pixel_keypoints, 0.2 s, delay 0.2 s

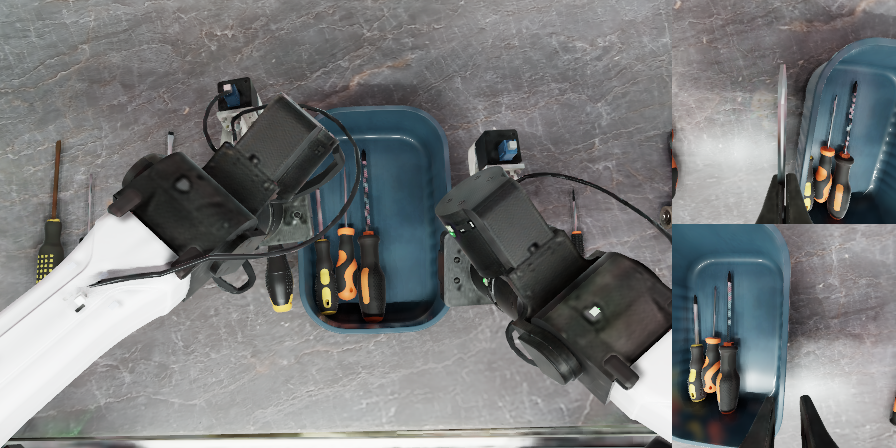R 131 21 669, -13 -19 97, 99 -5 12, 20. L -66 -19 684, 9 -8 99, 99 -13 -10, 4. Camera 777, 0 -16 -99

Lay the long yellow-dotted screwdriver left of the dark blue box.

R619536506564503506599503506 L344480473398447474379448474
